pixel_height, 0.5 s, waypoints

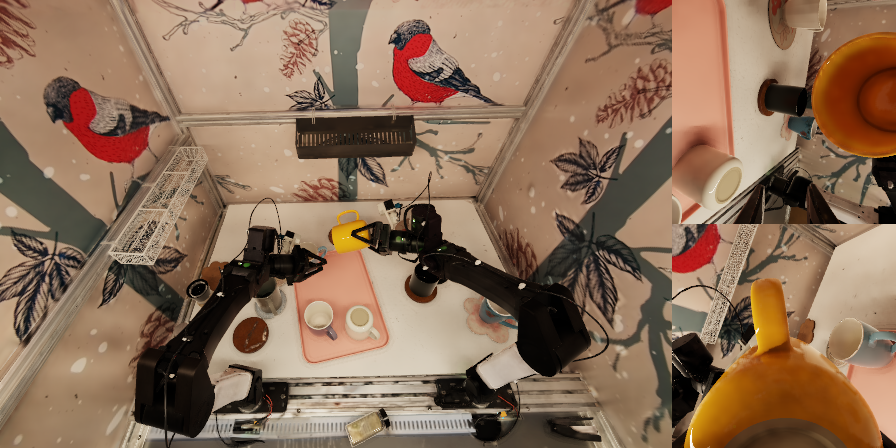R 53 608 466, -94 20 27, 29 88 36, 82. L -54 652 404, 85 45 26, 43 -89 14, 25. Camera 873, -1 76 65, 100 2 0

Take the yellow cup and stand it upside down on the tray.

R361254192493496412458 L308298160484489587503
